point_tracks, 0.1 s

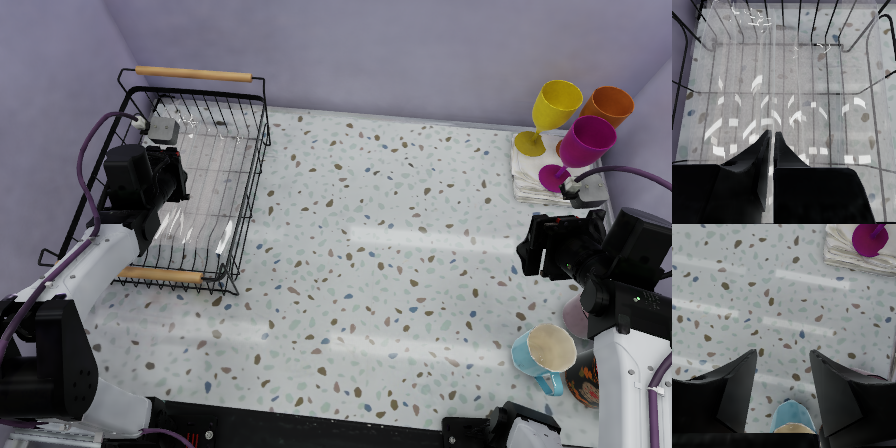R 341 35 724, -8 -41 91, 100 -8 5, 56. L -314 -102 870, 5 -56 82, 100 8 -1, 4. Camera 867, 0 -44 -90
0: (580.5, 283.2, 0.615)
1: (516.1, 247.0, 0.722)
2: (560.2, 243.1, 0.726)
10: (157.8, 205.1, 0.772)
11: (186.9, 174.3, 0.870)
12: (175.3, 173.4, 0.871)

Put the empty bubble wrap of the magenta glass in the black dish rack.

0: (580.6, 283.2, 0.615)
1: (516.1, 246.9, 0.722)
2: (560.3, 243.1, 0.726)
10: (163.2, 209.1, 0.780)
11: (192.1, 180.5, 0.881)
12: (182.4, 179.8, 0.882)
